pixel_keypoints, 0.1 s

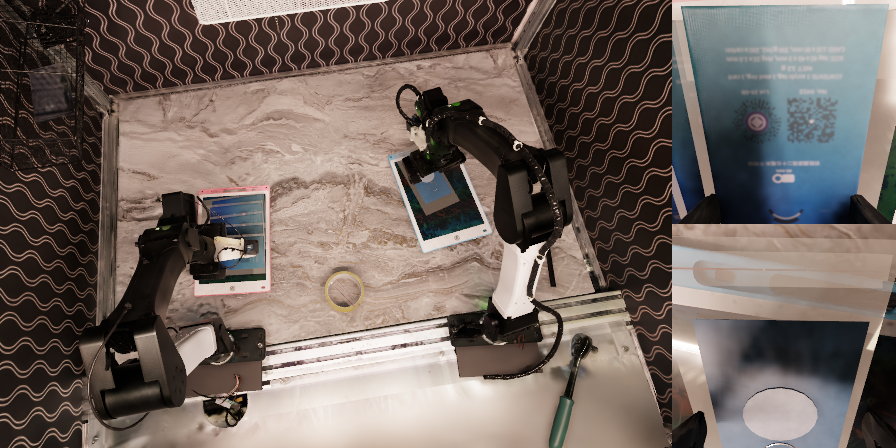R 230 -129 979, 2 30 95, 91 -41 11, 92. L -267 69 914, 13 16 98, 6 98 -17, 75. Camera 918, -2 -31 -95

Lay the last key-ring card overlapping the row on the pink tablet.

R600393512570441509611414510 L362537504386571505385518502
